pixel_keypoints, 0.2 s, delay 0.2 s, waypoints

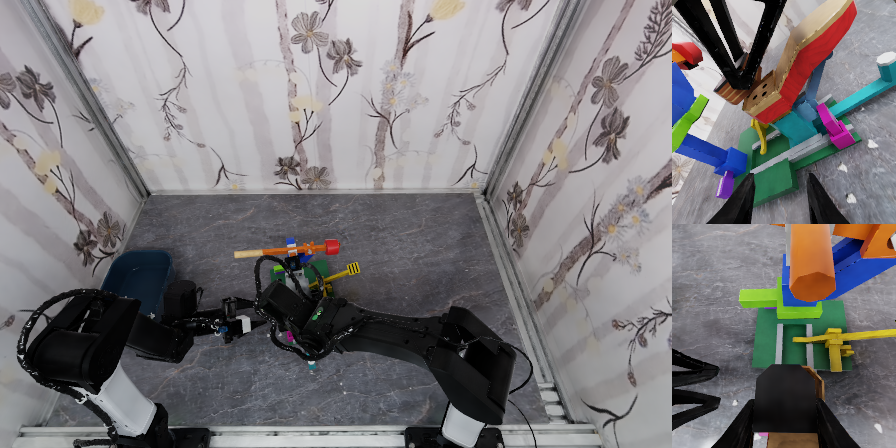R -90 175 845, -21 -8 98, 97 -17 19, 39. L -184 216 889, 92 -6 38, 7 100 -2, 35. Camera 903, 0 -64 -77

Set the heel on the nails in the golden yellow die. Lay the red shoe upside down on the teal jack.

R469640507460615512470612502 L373646500425653501424615501
